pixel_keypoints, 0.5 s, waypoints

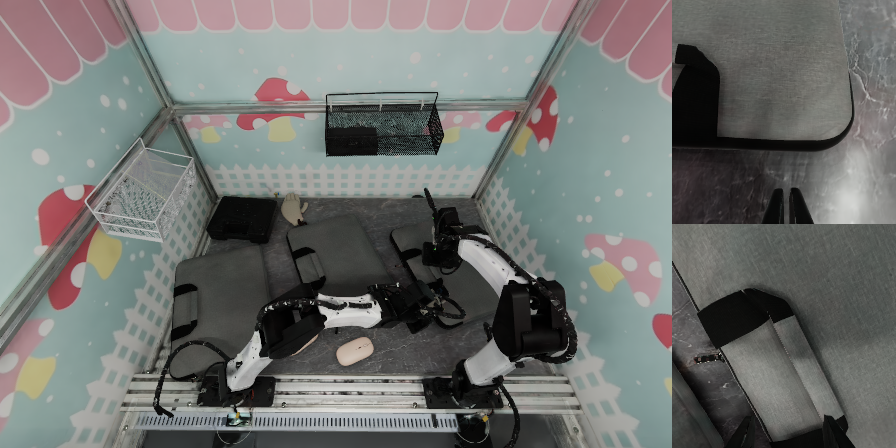R 312 121 902, 1 37 93, 99 14 -6, 39. L 270 268 838, 67 25 70, 35 73 -59, 3. Camera 883, 0 -63 -77

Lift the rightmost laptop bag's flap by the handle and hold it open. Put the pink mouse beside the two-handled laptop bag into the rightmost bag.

R621543503592559494609549516 L533641345559666354548634388
